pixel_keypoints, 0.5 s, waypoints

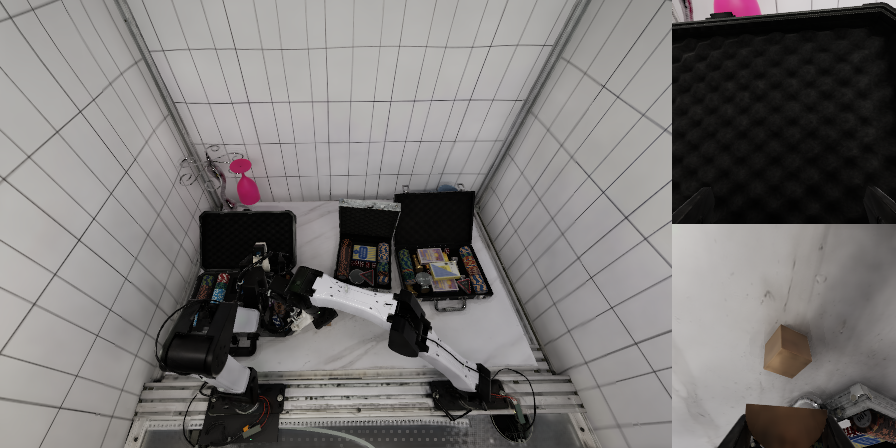R -31 269 824, 23 47 85, -52 -68 52, 44. L -238 111 918, -11 -60 79, 99 -3 11, 93. Camera 888, -1 -64 -77

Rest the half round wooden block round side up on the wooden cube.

R478626511496645518484626508 L426590500
